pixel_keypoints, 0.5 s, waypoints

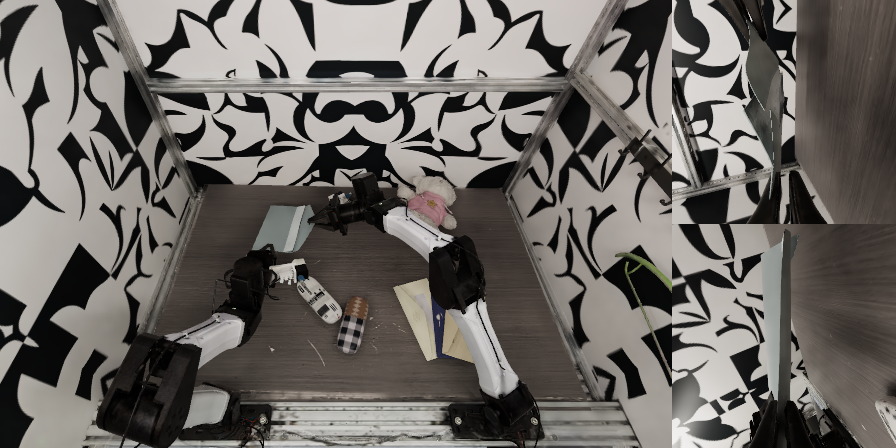R -66 -7 957, -94 21 26, 32 79 53, 3. L -177 67 896, 8 -58 81, -4 81 58, 5. Camera 904, 1 -62 -78

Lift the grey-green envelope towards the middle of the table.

R532477487490485484493498489 L422586499435541497434533502
